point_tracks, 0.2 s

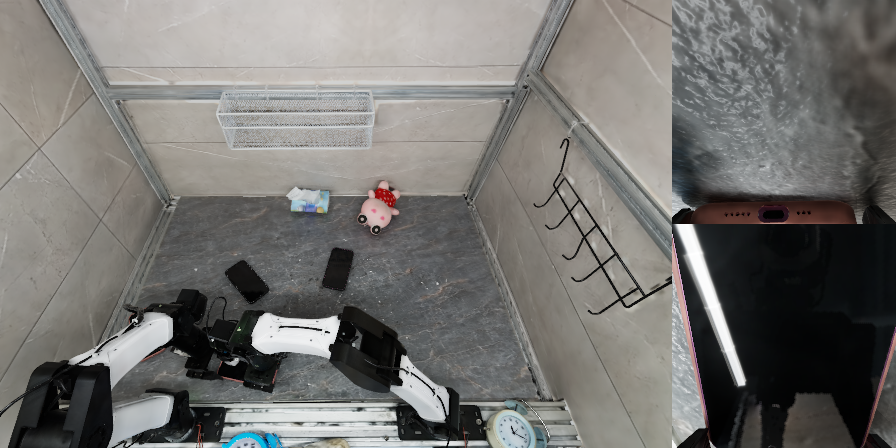R -167 374 811, 1 66 75, 19 -74 65, 71. L -291 357 834, 37 65 66, 19 -75 64, 83. Camera 888, 0 -64 -77
0: (261.9, 353.9, 0.721)
1: (264.6, 389.8, 0.782)
2: (276.2, 352.9, 0.841)
10: (194.5, 341.6, 0.755)
11: (232.8, 341.2, 0.867)
12: (216.6, 381.3, 0.801)

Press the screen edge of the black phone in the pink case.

0: (261.9, 354.3, 0.721)
1: (265.5, 386.6, 0.787)
2: (275.6, 354.0, 0.838)
10: (194.3, 342.2, 0.754)
11: (232.4, 342.5, 0.865)
12: (217.0, 380.9, 0.802)
